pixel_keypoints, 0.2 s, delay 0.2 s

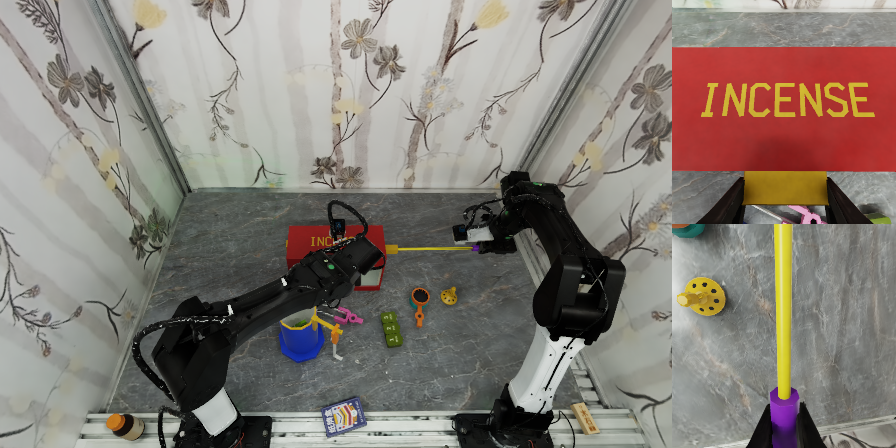R 394 64 928, -13 51 85, -2 -86 51, 16. L 2 101 848, -3 -6 100, 100 0 3, 56. Camera 891, 1 -63 -77

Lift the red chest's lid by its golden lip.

R685501501662540506660530498 L502576500514561500487561500
